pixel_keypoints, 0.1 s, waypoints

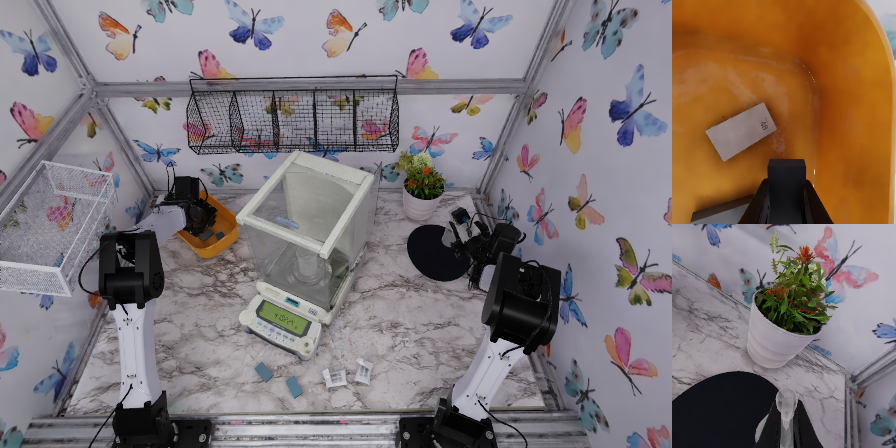R 330 0 976, -27 -56 78, 84 -53 -9, 11. L -408 -13 1108, -7 6 100, 57 -82 9, 23. Camera 885, 0 -63 -77

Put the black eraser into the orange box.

R642542505614506504619500505 L359489500375487500369500501
